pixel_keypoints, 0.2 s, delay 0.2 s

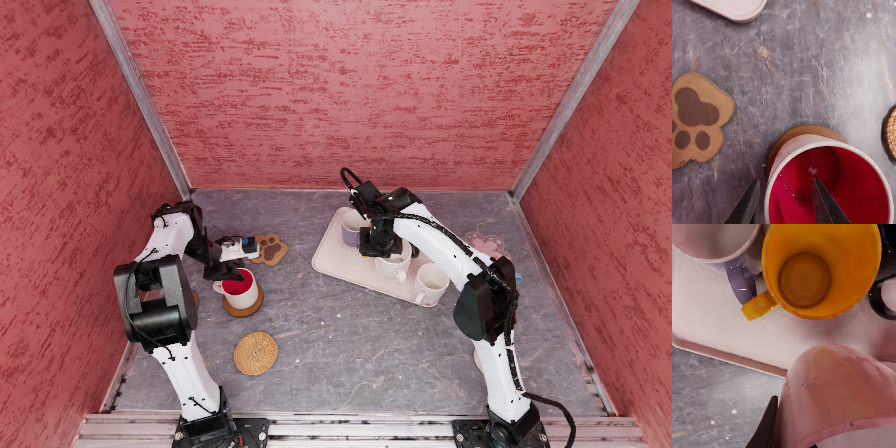R 108 77 907, 0 45 89, 100 4 -3, 9. L -254 125 910, 50 50 71, 11 77 -63, 39. Camera 883, 1 -63 -77

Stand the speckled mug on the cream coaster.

R560519343542557355549551364 L376523473411572471410541480
